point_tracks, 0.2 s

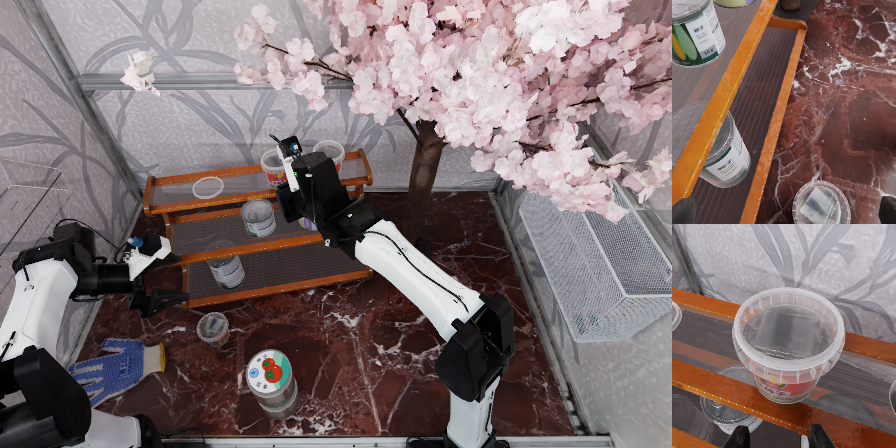R -94 -77 776, -46 -34 82, 86 -40 32, 33. L -325 110 773, 77 7 64, 42 70 -58, 93. Camera 887, 0 -63 -77
0: (314.2, 203.7, 0.677)
1: (278.2, 191.1, 0.767)
2: (301.6, 181.5, 0.784)
10: (109.8, 279.0, 0.697)
11: (182.2, 300.4, 0.741)
12: (172.5, 256.9, 0.806)

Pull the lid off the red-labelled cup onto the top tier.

0: (313.4, 204.7, 0.682)
1: (279.0, 192.1, 0.773)
2: (300.0, 183.5, 0.789)
10: (109.8, 278.9, 0.697)
11: (182.2, 300.5, 0.740)
12: (172.6, 256.9, 0.806)
